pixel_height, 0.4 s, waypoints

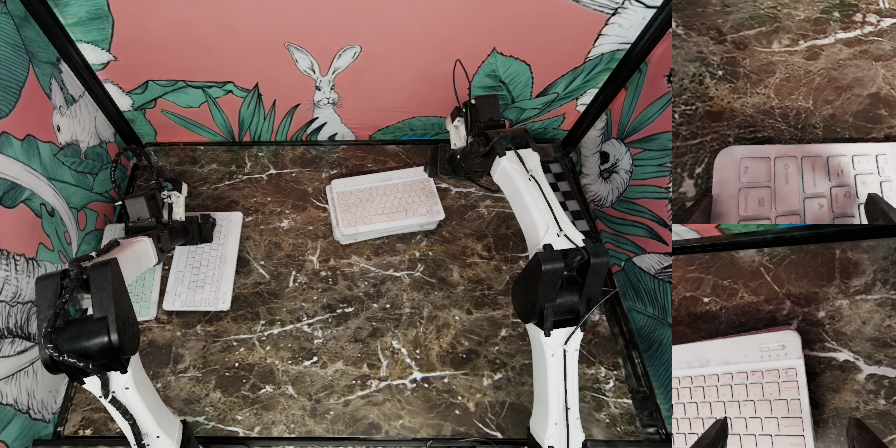R 223 742 540, -24 87 44, 97 25 4, 67. L -352 845 461, 13 76 64, 99 -13 -4, 88. Camera 865, -1 88 48, 100 2 0

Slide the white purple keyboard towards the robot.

R441169123500500500499 L216229009495516494501
